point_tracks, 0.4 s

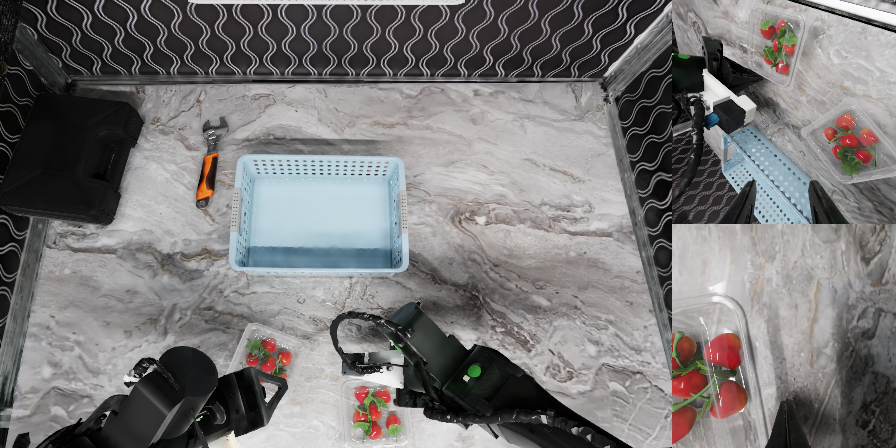R 90 239 708, -35 28 90, 8 -94 32, 0. L -89 219 563, 57 5 82, -75 45 49, 38. Camera 772, 2 -32 -95
0: (430.3, 371.3, 0.601)
1: (390.4, 375.6, 0.705)
2: (390.8, 362.9, 0.711)
10: (189.8, 421.4, 0.465)
11: (253.3, 396.7, 0.577)
12: (282.8, 385.3, 0.549)

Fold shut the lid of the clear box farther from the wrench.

0: (431.2, 363.4, 0.594)
1: (390.8, 369.1, 0.698)
2: (391.2, 356.2, 0.705)
10: (189.7, 421.2, 0.465)
11: (253.2, 396.6, 0.577)
12: (282.8, 385.1, 0.549)
